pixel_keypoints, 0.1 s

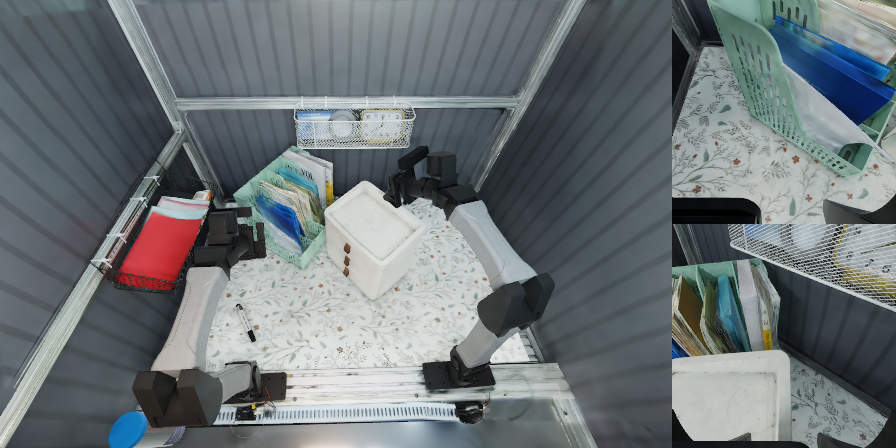R 178 -94 820, -57 -26 78, 76 -53 38, 56. L -259 82 799, -2 -15 99, 100 -6 1, 74. Camera 899, -1 -62 -79

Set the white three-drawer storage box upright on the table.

R580476555542477551559459555 L402557500
